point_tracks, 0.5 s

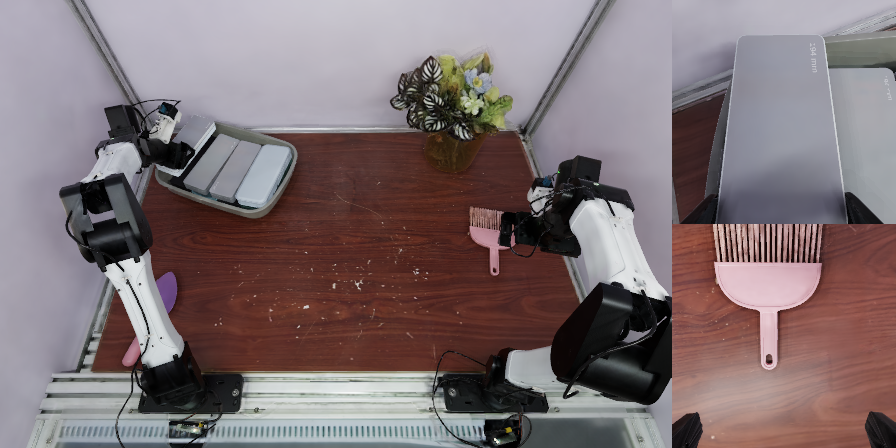R 406 40 802, 5 30 95, 98 16 -10, 95. L -419 -202 1007, 21 -24 95, 93 34 -12, 68. Camera 846, 0 -53 -85
0: (554.2, 225.7, 0.687)
1: (498.5, 238.2, 0.808)
2: (554.1, 246.9, 0.796)
10: (149.1, 151.1, 0.893)
11: (194.2, 154.0, 1.002)
12: (165.1, 143.4, 1.012)

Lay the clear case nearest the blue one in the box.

0: (554.1, 225.6, 0.687)
1: (498.5, 238.1, 0.808)
2: (554.0, 246.9, 0.796)
10: (152.0, 156.8, 0.908)
11: (193.0, 158.1, 1.018)
12: (170.5, 150.0, 1.026)
